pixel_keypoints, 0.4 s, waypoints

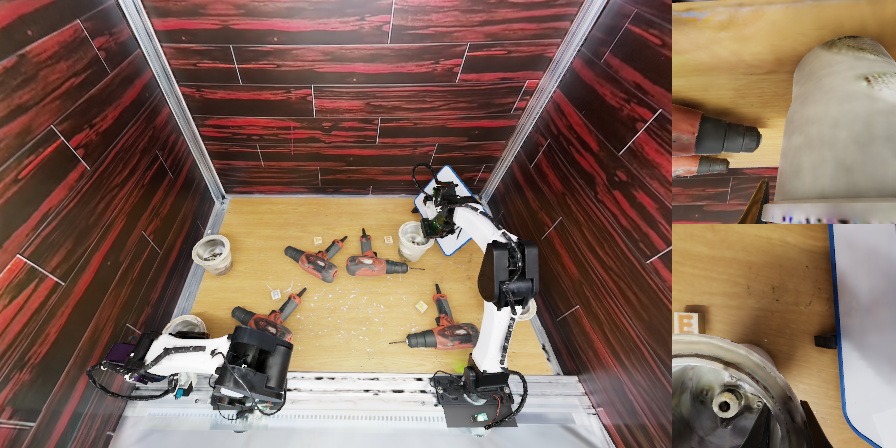R 327 37 996, -6 35 93, 99 -12 10, 20. L -366 310 772, 2 7 100, -100 -4 2, 20. Camera 897, -1 -63 -78

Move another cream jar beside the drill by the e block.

R606498500583517499600513501 L341693500356667501377669499
